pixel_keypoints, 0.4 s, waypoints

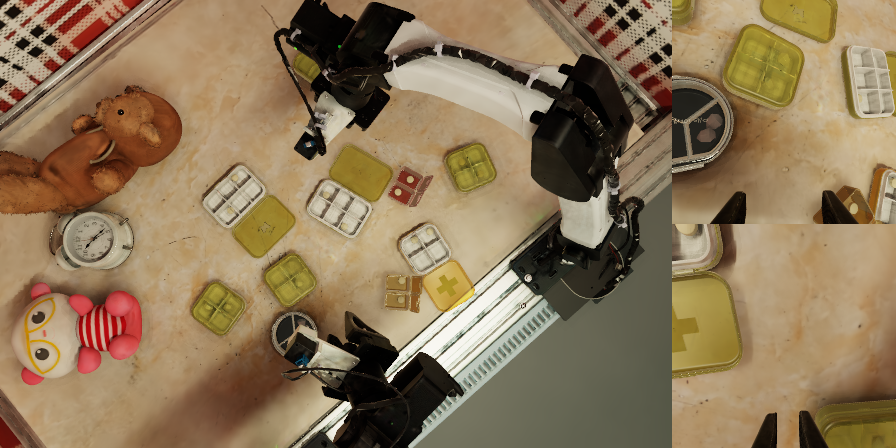R 7 -175 817, -16 16 97, -80 -60 -3, 15. L 10 159 766, -29 -51 81, 55 -78 -30, 42. Camera 862, 0 -9 -100

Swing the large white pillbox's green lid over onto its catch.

R524293494516362491496340491 L567768517556643503519680499
